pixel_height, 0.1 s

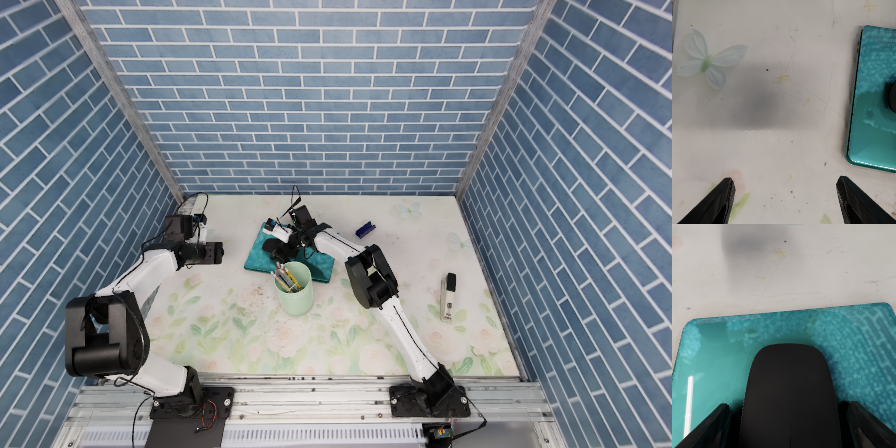R -203 854 601, -73 65 20, 26 0 97, 84. L -399 773 521, -1 82 57, 100 0 1, 73. Camera 886, 0 77 64, 100 -1 0

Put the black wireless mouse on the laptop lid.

R278246033501501500502 L209253112500500500501
